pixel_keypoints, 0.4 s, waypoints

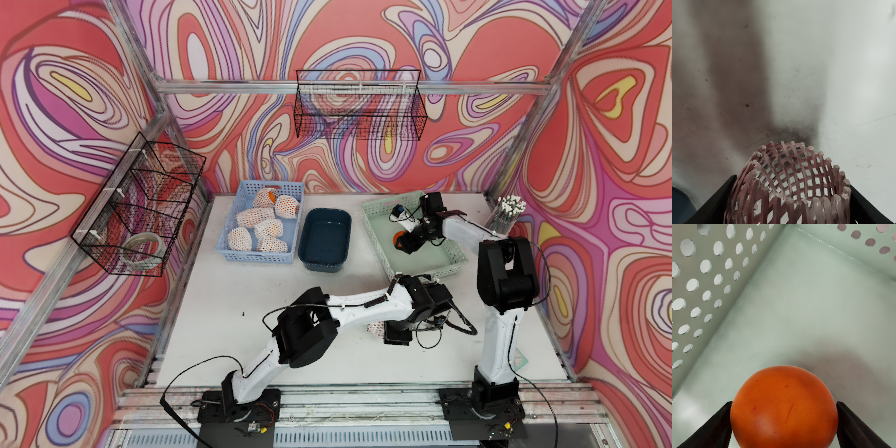R 233 56 1034, -36 26 90, 70 -56 44, 68. L 151 283 840, -10 48 87, -6 87 -48, 69. Camera 885, 0 -63 -77

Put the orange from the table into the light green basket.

R588512502559535502572516499 L565644510552677513551634506
